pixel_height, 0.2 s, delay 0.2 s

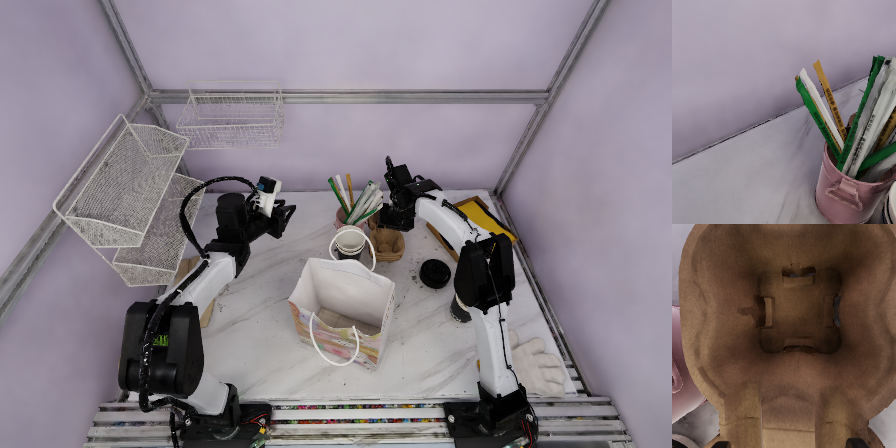R 163 777 627, -16 93 35, 98 18 -3, 46. L -126 635 574, 56 26 78, 82 -4 -58, 30. Camera 876, 0 78 63, 100 0 0

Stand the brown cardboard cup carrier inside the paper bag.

R388225099500500500499 L287204247505498500499
